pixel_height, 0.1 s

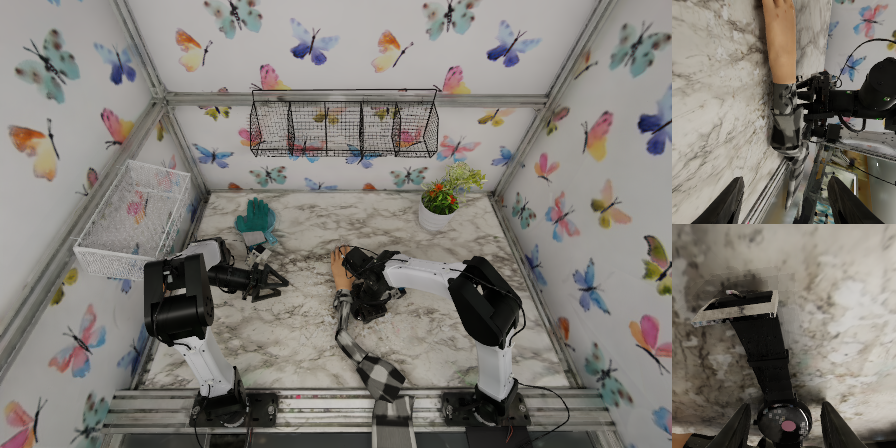R 87 863 365, -15 99 -6, 35 0 -94, 52. L -147 765 393, 91 42 0, 42 -91 1, 59. Camera 881, 1 78 63, 100 -1 0

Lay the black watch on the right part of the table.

R360313014500500501499 L279288116500500500501
